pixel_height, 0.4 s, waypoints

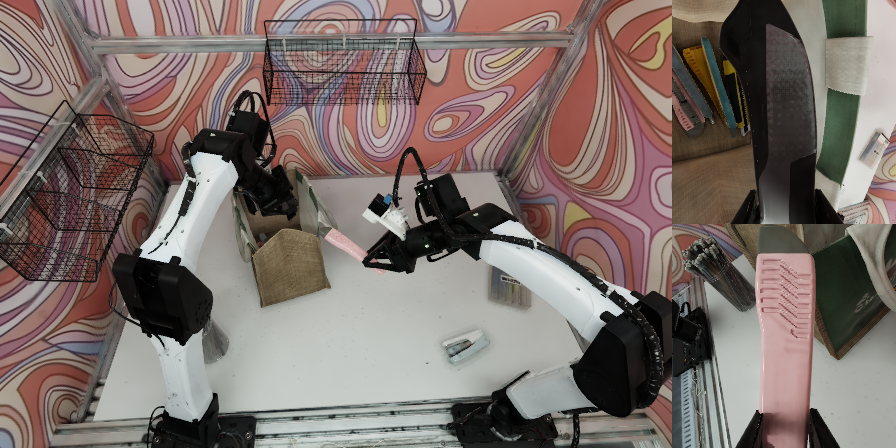R 70 595 385, -80 59 3, 32 39 87, 28. L -108 578 515, 39 88 26, 84 -46 30, 34. Camera 827, 0 78 62, 100 0 0

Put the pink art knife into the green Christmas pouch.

R365224281487507519489 L289219198480480490490
